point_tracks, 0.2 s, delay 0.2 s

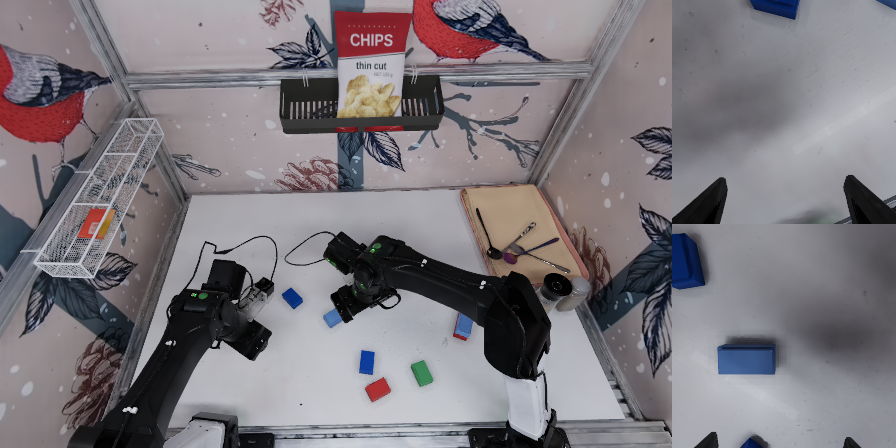R 57 189 865, -7 51 86, 86 -41 31, 85. L -194 247 812, 11 46 88, 84 43 -32, 80. Camera 885, -2 -64 -77
0: (367.1, 285.7, 0.761)
1: (341.0, 314.8, 0.849)
2: (378.4, 293.8, 0.881)
10: (228.5, 323.6, 0.707)
11: (265.9, 347.6, 0.796)
12: (231.4, 323.7, 0.829)

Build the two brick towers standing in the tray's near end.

0: (344.5, 290.0, 0.790)
1: (321.1, 319.8, 0.875)
2: (358.9, 297.1, 0.910)
10: (208.3, 313.7, 0.693)
11: (245.3, 349.3, 0.768)
12: (219.6, 316.7, 0.816)
